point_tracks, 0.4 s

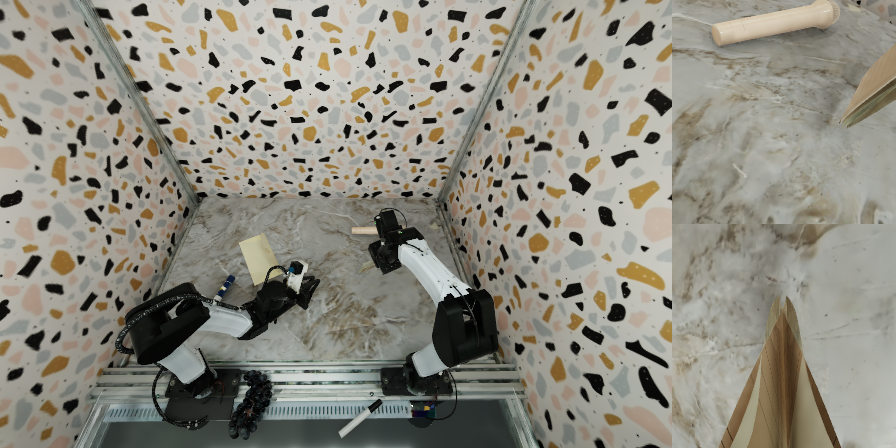R 142 126 870, -10 35 93, 40 87 -28, 2. L -72 186 857, 66 -35 66, 75 34 -57, 22. Camera 883, 1 -64 -77
0: (388.6, 252.8, 0.758)
1: (376.8, 258.7, 0.873)
2: (379.7, 264.5, 0.866)
10: (285.6, 300.3, 0.777)
11: (318.8, 283.3, 0.845)
12: (309.8, 277.5, 0.869)

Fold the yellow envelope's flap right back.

0: (393.2, 255.1, 0.760)
1: (378.7, 250.3, 0.878)
2: (380.4, 255.9, 0.878)
10: (275.8, 295.9, 0.785)
11: (304.9, 276.9, 0.870)
12: (294.7, 274.5, 0.891)
